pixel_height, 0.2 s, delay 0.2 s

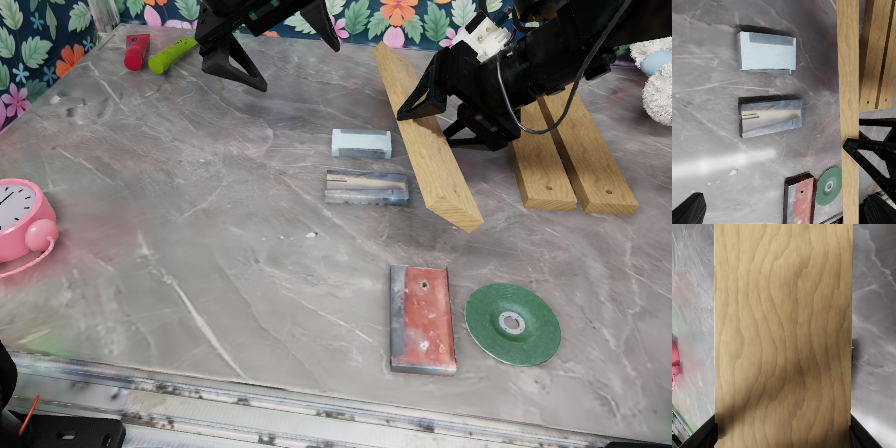R 111 303 443, -58 74 34, 79 60 6, 62. L -40 234 458, 53 83 18, 84 -54 -4, 92. Camera 419, 2 73 69, 100 -2 0

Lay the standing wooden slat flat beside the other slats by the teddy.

R475107096500513449459 L205089173540513553501
